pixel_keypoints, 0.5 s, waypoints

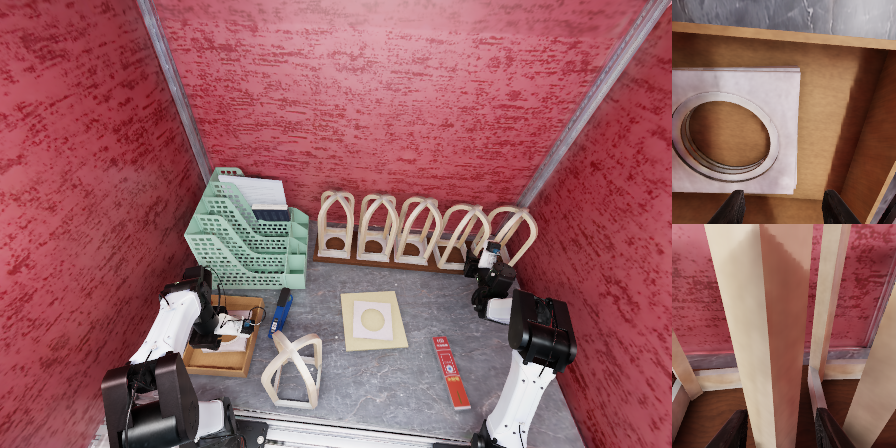R 493 106 990, 13 -60 79, 99 12 -7, 39. L -330 316 779, -3 69 72, 2 73 -69, 45. Camera 872, 3 -69 -72

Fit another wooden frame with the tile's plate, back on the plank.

R649583497636544496642545499 L369640500379689496386650504
